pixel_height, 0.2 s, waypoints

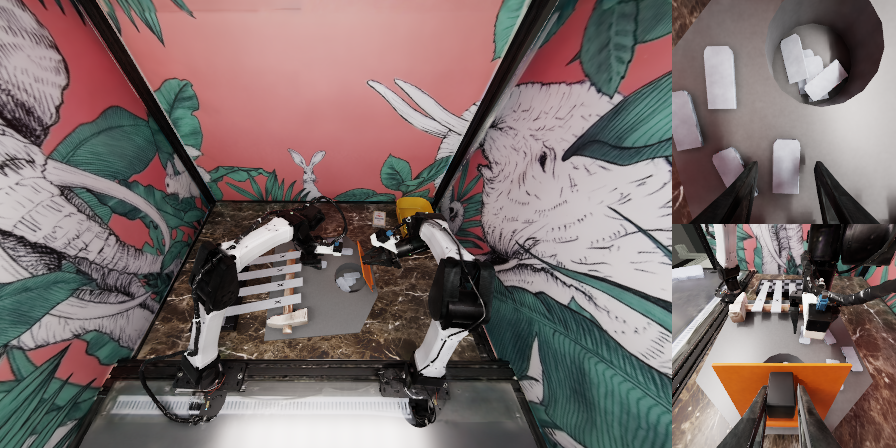R 116 610 356, -89 45 -7, -8 0 100, 24. L -55 708 405, 33 94 -2, -10 1 -99, 54. Camera 796, 1 77 64, 100 -1 0

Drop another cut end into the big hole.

R370258186500500500486 L318263068497500504501
